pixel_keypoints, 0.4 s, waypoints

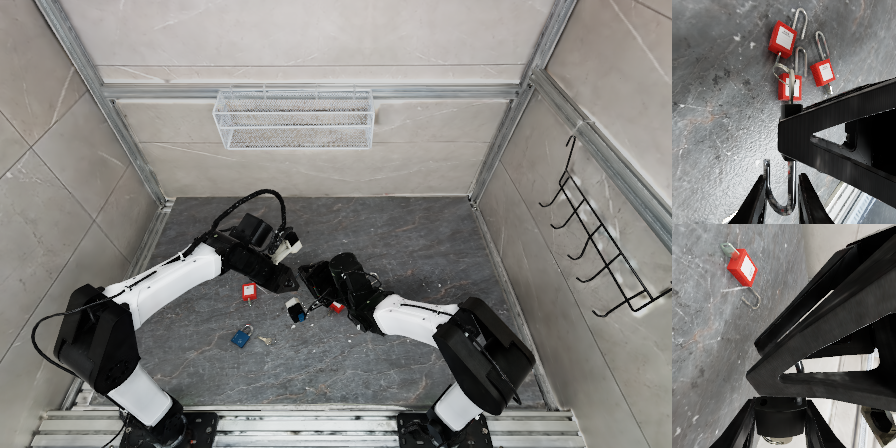R -78 131 839, -70 -17 69, -32 -79 -52, 32. L -114 156 826, 57 48 66, 70 14 -70, 24. Camera 880, 0 -65 -76

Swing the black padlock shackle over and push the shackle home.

R502597500471580490468572510 L420563494462594491449586498
